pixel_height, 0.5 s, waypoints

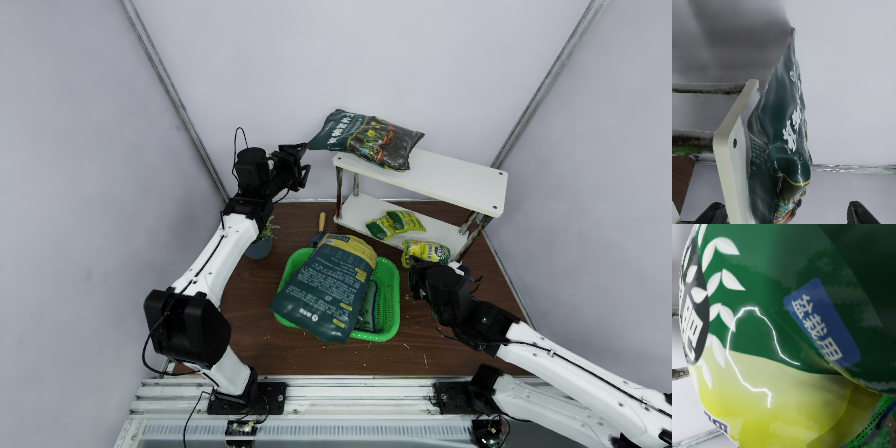R 212 573 339, -12 42 90, 6 91 -41, 21. L -90 379 565, 52 3 85, -1 -100 4, 65. Camera 792, -1 76 65, 100 1 0

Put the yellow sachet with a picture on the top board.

R417261229503506500494 L305158413500500500501
